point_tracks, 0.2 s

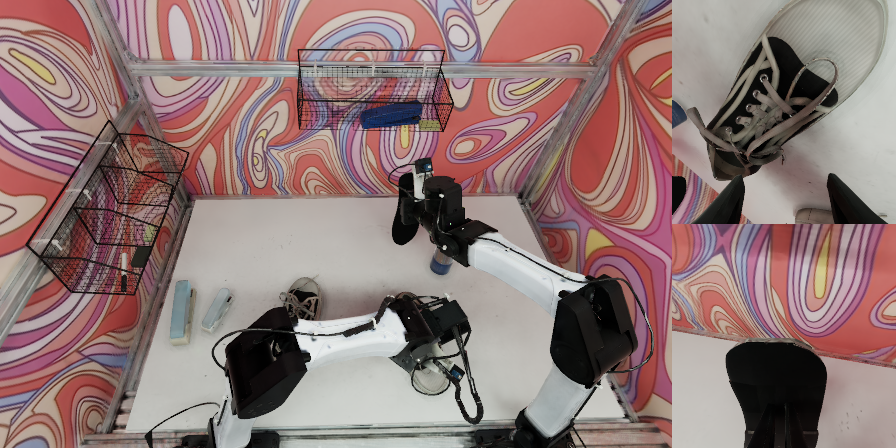R 185 -73 890, -17 -45 88, 98 -16 11, 6. L 162 261 809, 14 30 94, -60 79 -17, 58. Camera 884, 0 -65 -76
0: (431.1, 215.4, 0.785)
1: (406.6, 195.2, 0.889)
2: (416.6, 193.6, 0.891)
10: (411.9, 340.8, 0.696)
11: (398.7, 355.7, 0.803)
12: (418.4, 326.2, 0.816)

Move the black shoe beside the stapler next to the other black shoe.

0: (442.6, 209.2, 0.802)
1: (420.3, 180.6, 0.893)
2: (428.1, 179.7, 0.895)
10: (396.3, 333.2, 0.693)
11: (384.6, 358.4, 0.794)
12: (402.0, 309.2, 0.820)
